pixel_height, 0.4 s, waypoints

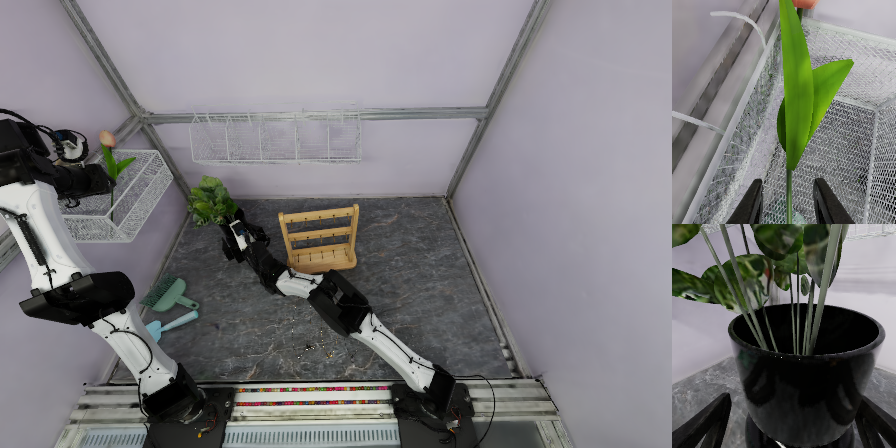R -337 667 509, -66 -2 75, 75 1 66, 94. L -609 429 490, -23 70 68, 95 1 31, 33. Camera 791, 0 77 64, 100 0 0

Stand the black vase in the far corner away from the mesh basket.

R237231115498500497500 L110193335492500501499
